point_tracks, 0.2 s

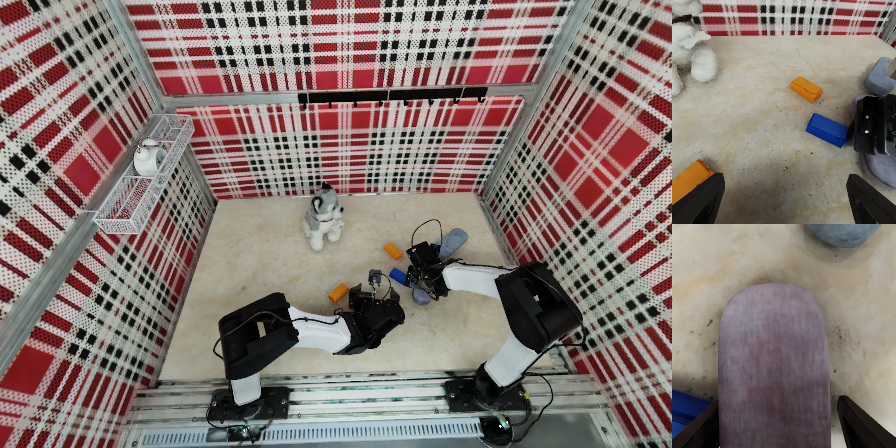R 295 192 958, 18 24 95, 95 22 -23, 77. L 116 192 848, 22 -41 89, 98 9 -20, 89. Camera 881, -2 -65 -76
0: (429.7, 279.8, 0.843)
1: (410.3, 278.0, 0.969)
2: (440.2, 285.8, 0.946)
10: (371.2, 318.0, 0.742)
11: (394.5, 291.9, 0.837)
12: (357.2, 287.1, 0.859)

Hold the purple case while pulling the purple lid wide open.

0: (431.7, 276.2, 0.839)
1: (410.9, 278.9, 0.961)
2: (441.4, 286.4, 0.939)
10: (380.7, 322.0, 0.747)
11: (402.2, 296.1, 0.844)
12: (365.1, 290.5, 0.863)
